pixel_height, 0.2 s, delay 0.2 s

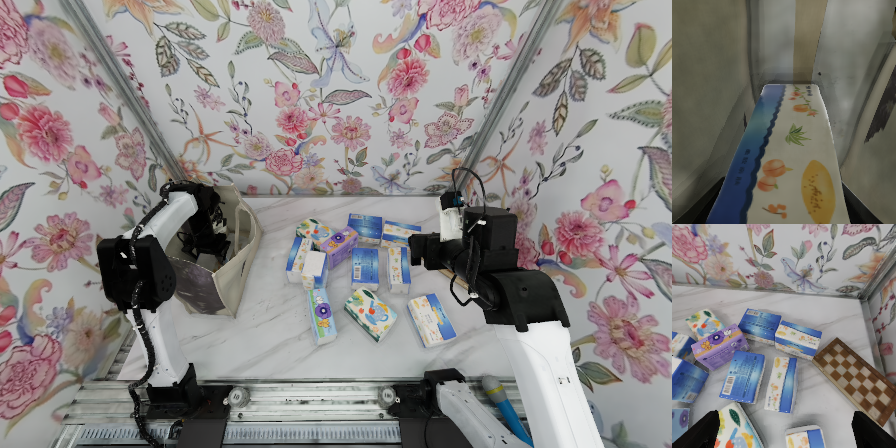R 216 458 332, -8 60 80, 100 0 10, 94. L -399 683 421, -12 97 -19, 99 10 -10, 74. Camera 793, 0 77 64, 100 0 0

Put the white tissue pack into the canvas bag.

R432239335500500500501 L212257110500499499495
